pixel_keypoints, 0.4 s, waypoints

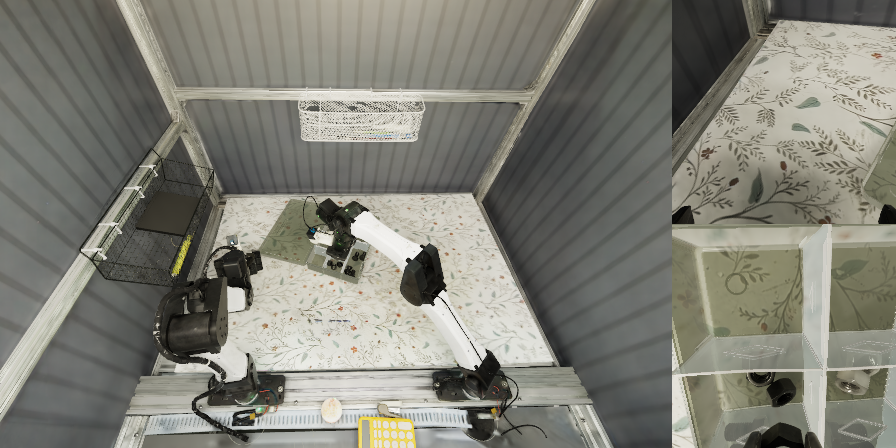R 6 106 946, -12 53 84, 37 -76 53, 21. L -335 109 940, -35 -39 85, 93 -21 29, 94. Camera 877, 0 -64 -77

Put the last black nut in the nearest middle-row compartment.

R506528516501556519502550507 L405576500
